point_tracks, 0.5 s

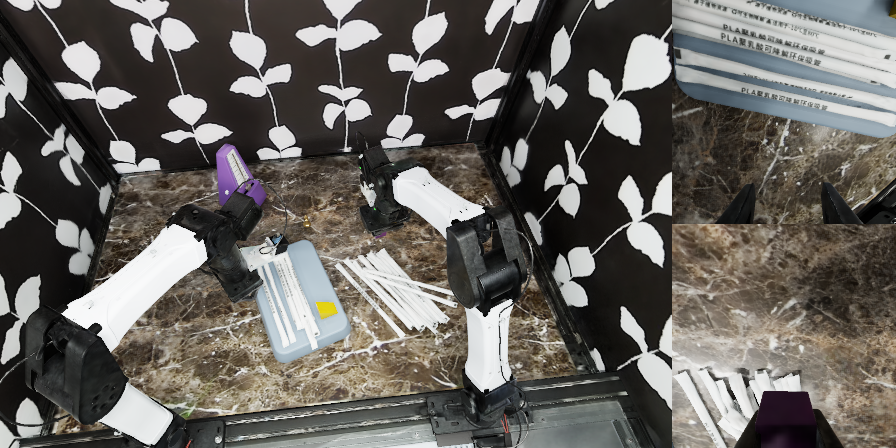R 105 12 949, -4 42 91, 94 -29 17, 28. L -188 132 812, 8 52 85, 59 66 -46, 43. Camera 879, -3 -57 -82
0: (387.0, 206.3, 0.841)
1: (370.2, 232.0, 0.945)
2: (388.6, 226.3, 0.953)
10: (227.7, 261.8, 0.710)
11: (253.3, 298.7, 0.797)
12: (238.4, 276.4, 0.826)

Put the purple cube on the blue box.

0: (328.0, 238.1, 0.776)
1: (319.0, 258.5, 0.884)
2: (334.8, 253.8, 0.890)
10: (144.8, 256.9, 0.698)
11: (190.0, 287.0, 0.791)
12: (173.2, 267.5, 0.818)
